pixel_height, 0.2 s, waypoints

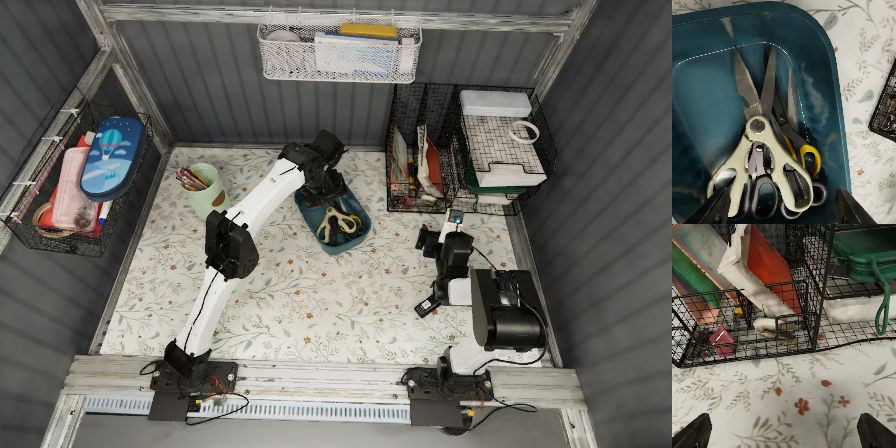R 292 883 532, 11 39 92, 99 6 -15, 90. L -15 845 617, 25 93 26, 92 -31 22, 66. Camera 963, 0 85 53, 100 0 0

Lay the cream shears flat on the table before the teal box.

L331200113498500501499
